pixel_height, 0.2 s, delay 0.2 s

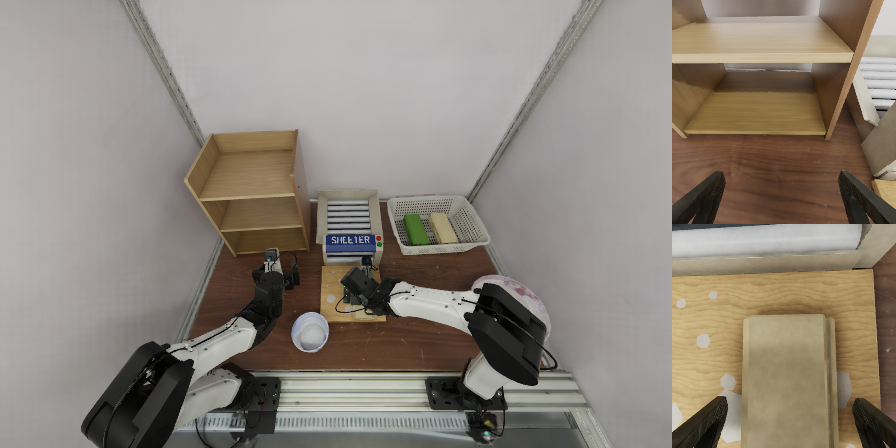R 83 753 326, -4 85 52, 100 6 -1, 90. L -200 668 384, -11 33 94, 99 3 10, 90. Camera 795, -1 77 64, 100 1 0

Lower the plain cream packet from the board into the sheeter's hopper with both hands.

R369290064498501501499 L295268129479498499500
